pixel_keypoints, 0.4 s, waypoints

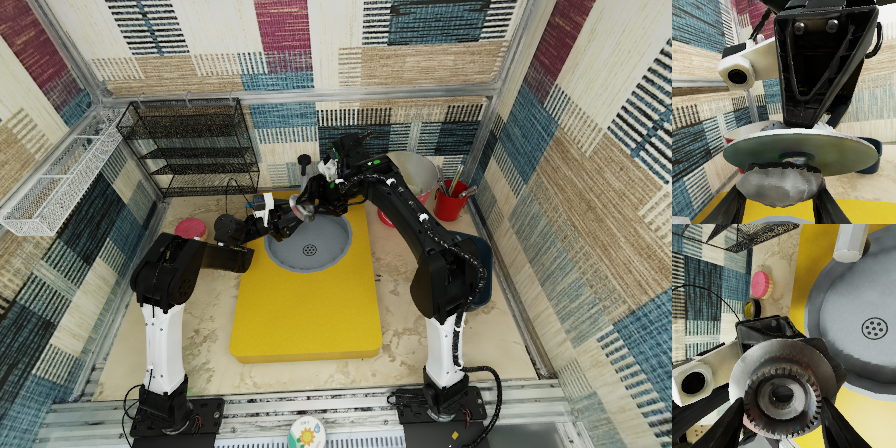R -68 -47 801, -72 27 64, 70 34 63, 54. L -93 -36 840, 93 -36 -7, 28 83 -48, 45. Camera 853, -2 -64 -77

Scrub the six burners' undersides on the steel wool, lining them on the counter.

R518460533476479537490489516 L424504501468492503462466499
